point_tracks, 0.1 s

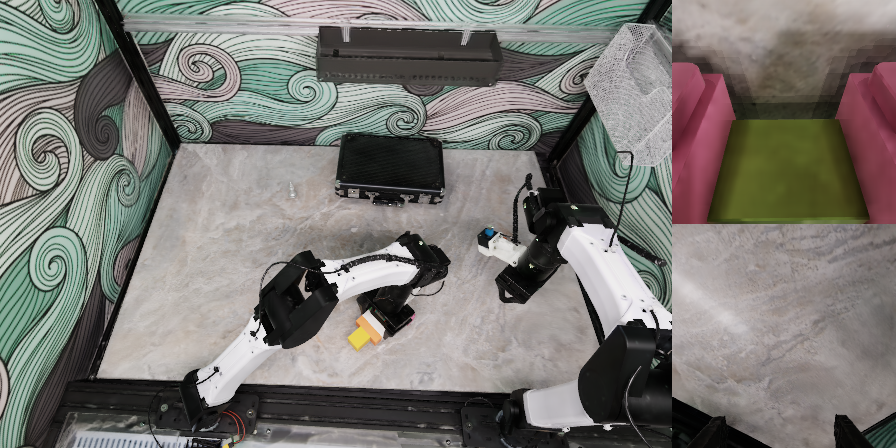R 369 132 802, 1 56 83, 76 -54 36, 60. L 91 223 871, -22 68 70, 65 64 -42, 63. Camera 873, -1 -55 -83
0: (539.1, 259.9, 0.702)
1: (502.7, 299.7, 0.788)
2: (525.8, 276.4, 0.816)
10: (393.6, 293.7, 0.787)
11: (389.4, 337.4, 0.854)
12: (363.7, 309.8, 0.888)

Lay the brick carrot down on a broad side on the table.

0: (539.2, 259.8, 0.702)
1: (502.7, 299.6, 0.788)
2: (525.9, 276.2, 0.816)
10: (389.7, 296.7, 0.789)
11: (382.9, 341.7, 0.851)
12: (358.3, 315.0, 0.884)
